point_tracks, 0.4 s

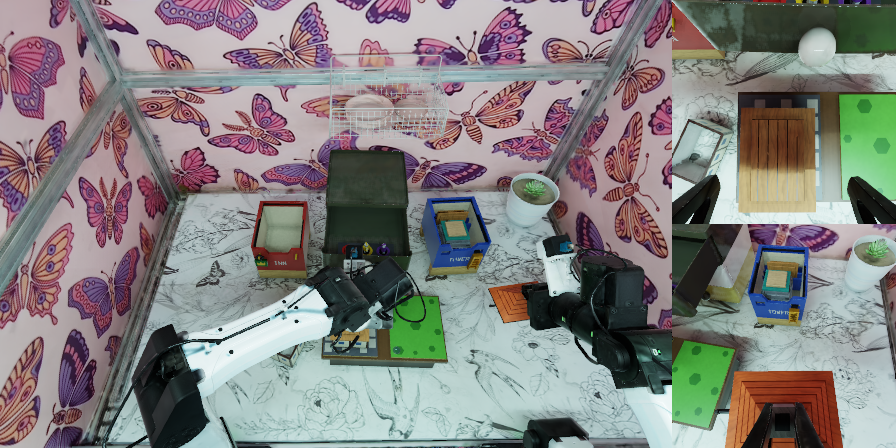R 356 121 714, -10 -15 98, 99 -13 8, 16. L 35 167 787, 4 16 99, 100 2 -5, 92. Camera 906, -1 -64 -77
0: (578.3, 315.1, 0.596)
1: (522.2, 291.8, 0.713)
2: (540.9, 289.0, 0.716)
10: (353.4, 310.5, 0.668)
11: (381.5, 308.1, 0.784)
12: (325.7, 306.5, 0.789)

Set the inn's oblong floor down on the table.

0: (578.3, 314.9, 0.596)
1: (523.8, 291.3, 0.713)
2: (539.2, 289.0, 0.715)
10: (352.8, 311.4, 0.668)
11: (380.2, 308.8, 0.785)
12: (324.0, 307.2, 0.788)
